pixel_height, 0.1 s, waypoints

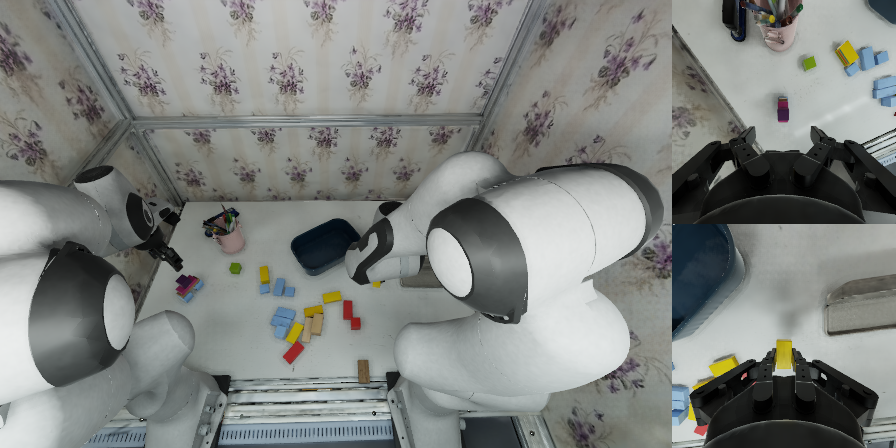R 141 817 453, 0 100 0, 99 0 -14, 23. L -480 703 438, 0 100 0, 89 0 -46, 85. Camera 895, 1 77 64, 100 -1 0

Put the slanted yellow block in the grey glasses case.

R398275081500494500477 L168262191500500500501
